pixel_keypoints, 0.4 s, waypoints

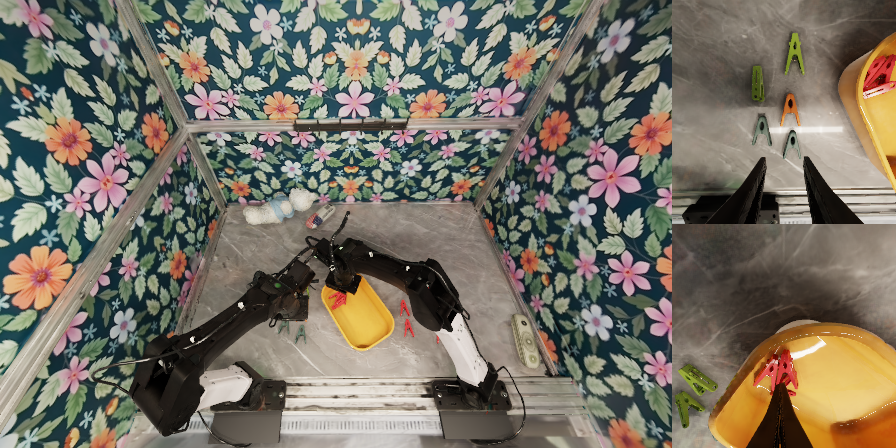R 24 225 915, 0 59 80, 92 32 -24, 0. L -126 269 819, 2 47 88, 100 1 -2, 37. Camera 904, -1 -63 -77

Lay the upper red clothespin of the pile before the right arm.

R508580523505602520511605519 L452620500470632500449632500
